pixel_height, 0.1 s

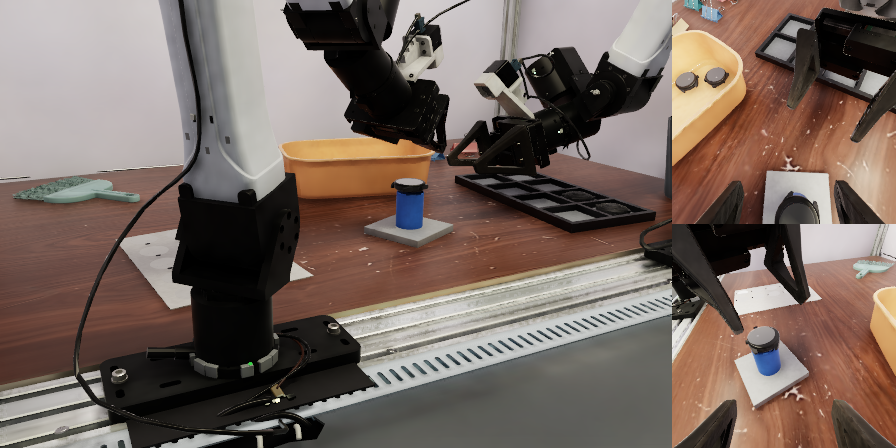R 180 183 819, -91 28 -31, -30 8 95, 65. L 102 145 782, 46 63 62, 78 4 -62, 63. Camera 266, 0 32 95, 100 0 0

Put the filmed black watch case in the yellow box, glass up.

R491171068485517475501 L410155104478505518501
